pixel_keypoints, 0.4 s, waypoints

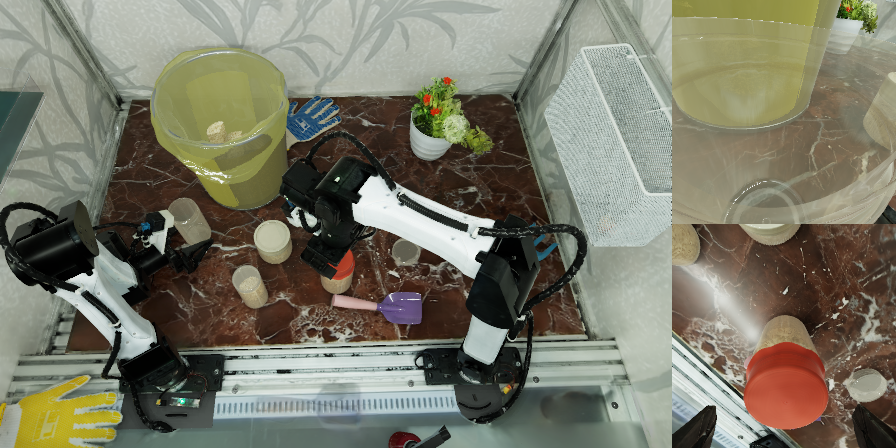R -1 55 799, -5 44 90, 56 -73 39, 91. L -324 17 953, 70 -53 49, 72 56 -41, 90. Camera 887, 1 -46 -89

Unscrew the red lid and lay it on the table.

R499509539483580534513520529 L304549462368528459340484467
